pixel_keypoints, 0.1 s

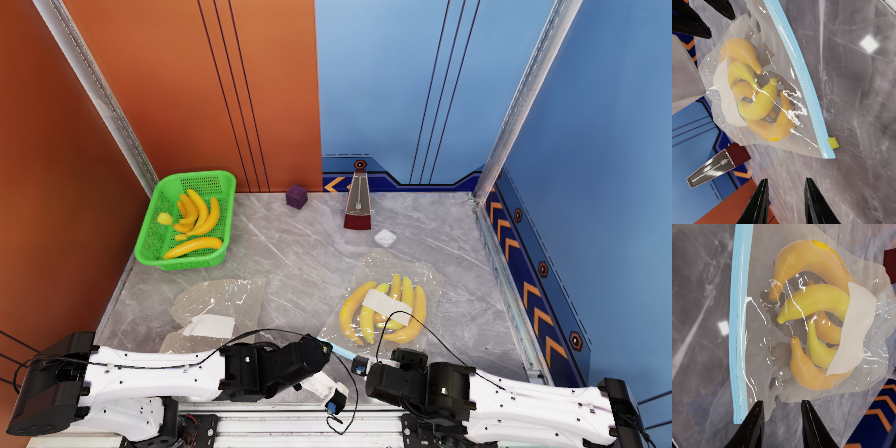R 137 309 768, -10 0 100, 22 -98 2, 27. L -26 284 754, 51 6 86, -57 77 28, 26. Camera 880, 0 -65 -76

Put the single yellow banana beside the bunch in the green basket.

R572764514559721517565691500 L444707481474707475486691479
